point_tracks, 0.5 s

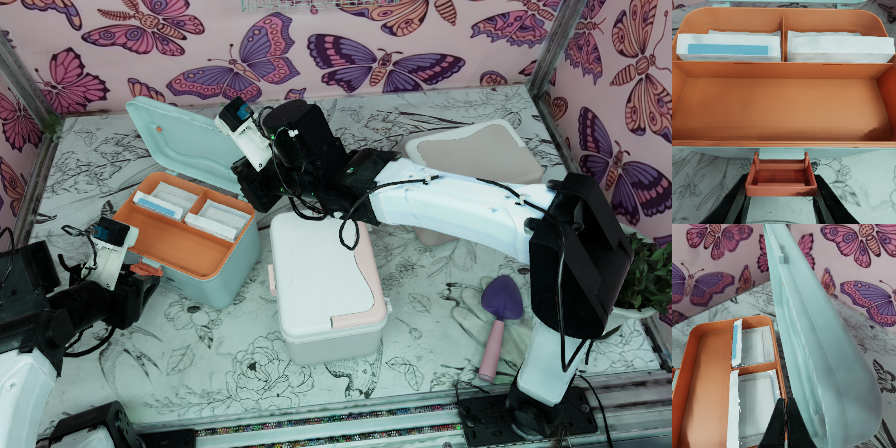R -147 -83 718, -73 -15 66, 56 -68 47, 0. L -303 83 737, 31 -23 92, 92 32 -23, 43. Camera 782, 0 -56 -83
0: (292.6, 175.6, 0.639)
1: (235.0, 173.3, 0.714)
2: (243.7, 165.1, 0.723)
10: (78.7, 307.0, 0.626)
11: (158.0, 284.2, 0.730)
12: (124.9, 270.3, 0.744)

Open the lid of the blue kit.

0: (295.5, 171.5, 0.644)
1: (239.4, 167.6, 0.721)
2: (248.3, 159.6, 0.730)
10: (80.1, 309.1, 0.627)
11: (155.9, 286.6, 0.733)
12: (129.7, 275.0, 0.744)
